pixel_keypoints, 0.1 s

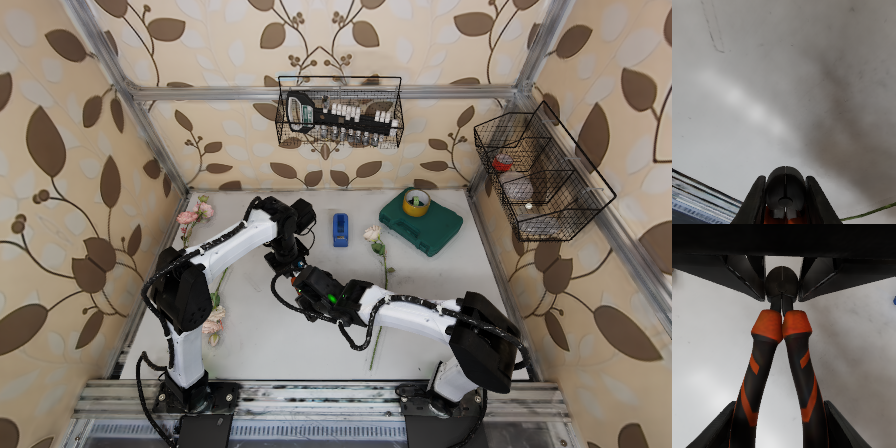R -67 191 830, -39 10 92, 77 -52 38, 56. L -127 132 873, 1 63 78, 77 -50 40, 25. Camera 899, -2 -62 -78

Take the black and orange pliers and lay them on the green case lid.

R491615500470612509480601491 L449534500465561505445580495
